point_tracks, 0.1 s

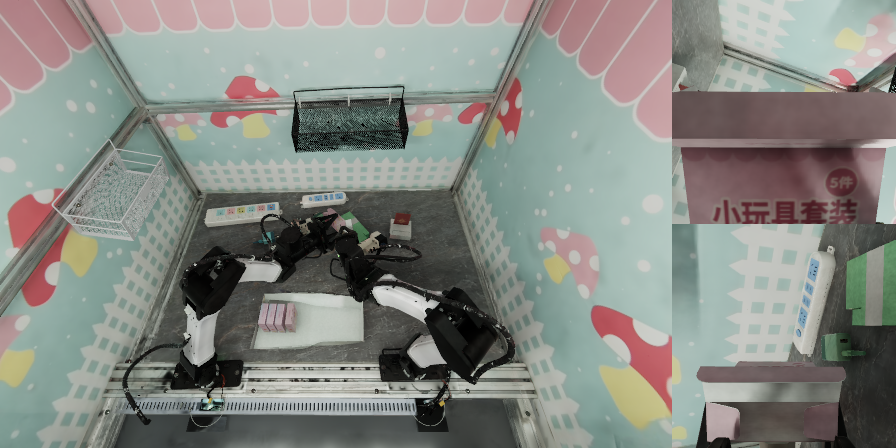R 30 36 899, -13 -56 82, 22 79 57, 44. L 1 5 943, 77 -50 38, -21 -78 -59, 65. Camera 922, -2 -60 -80
0: (351.9, 259.8, 0.800)
1: (343.3, 227.4, 0.880)
2: (347.4, 242.7, 0.917)
10: (307.5, 244.4, 0.897)
11: (333.7, 215.6, 0.918)
12: (339.0, 235.0, 0.968)

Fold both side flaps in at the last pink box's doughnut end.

0: (352.6, 259.8, 0.793)
1: (344.2, 226.6, 0.872)
2: (347.8, 241.9, 0.909)
10: (304.8, 242.3, 0.902)
11: (330.3, 213.7, 0.925)
12: (335.6, 231.9, 0.974)
